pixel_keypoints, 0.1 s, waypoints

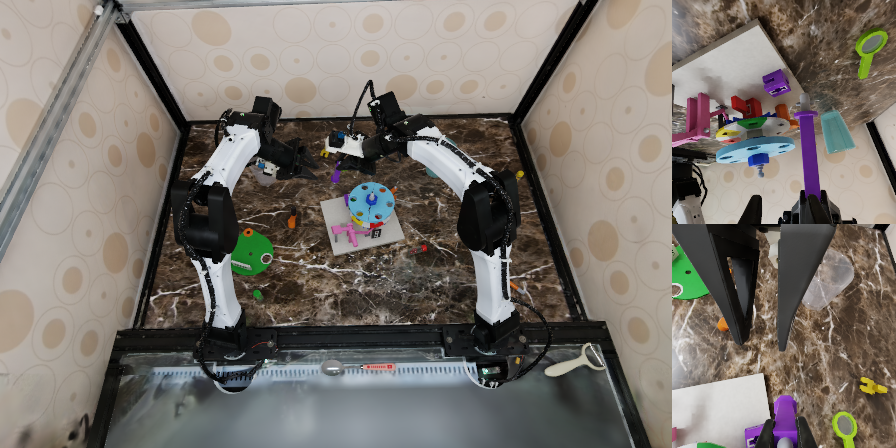R 12 -156 924, -74 24 63, -4 -95 31, 14. L -60 -137 925, 70 29 65, 15 -95 27, 27. Camera 923, -2 -47 -88

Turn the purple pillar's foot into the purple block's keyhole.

R545388515513431514511422511 L441394503479413502476434504
